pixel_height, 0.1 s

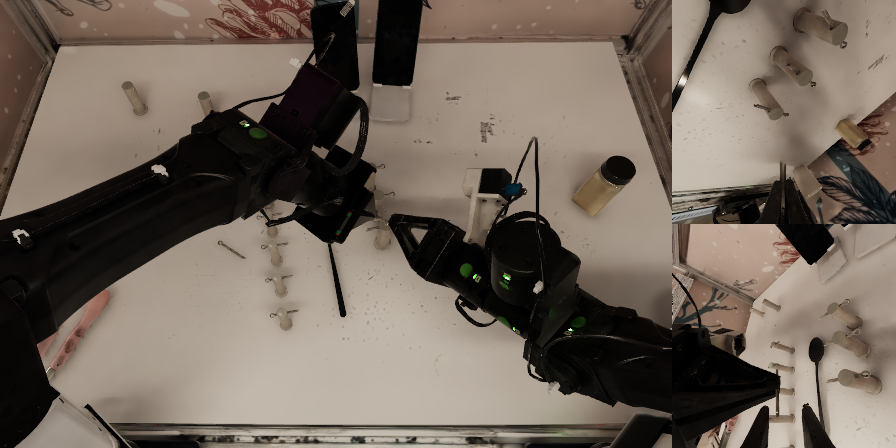R 82 547 269, -63 33 70, 58 80 15, 24. L 38 553 293, 54 83 15, 52 -47 71, 3. Camera 700, -1 90 44, 100 1 0

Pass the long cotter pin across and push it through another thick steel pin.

R399221162503499502501 L373205160503501497497
